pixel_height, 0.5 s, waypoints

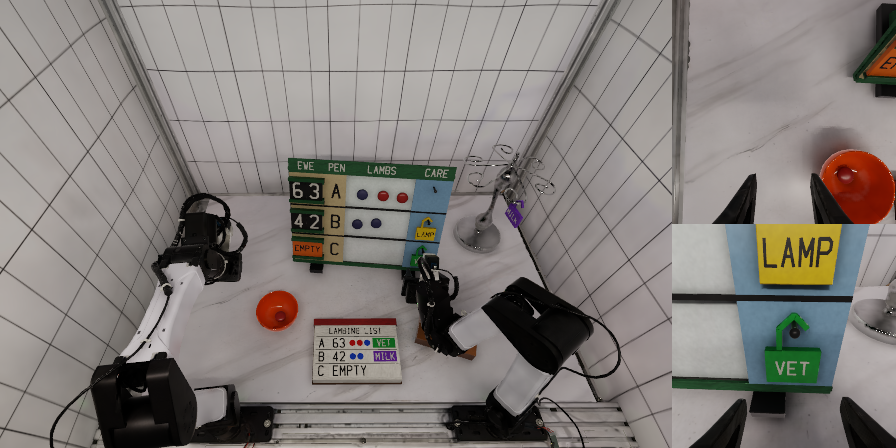R 237 806 499, 7 33 94, 100 -2 -7, 71. L -272 710 456, 0 87 49, 100 0 -1, 39. Camera 885, 0 76 65, 100 1 0

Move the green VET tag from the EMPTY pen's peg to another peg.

R421264067501505503501 L229268175501500500499
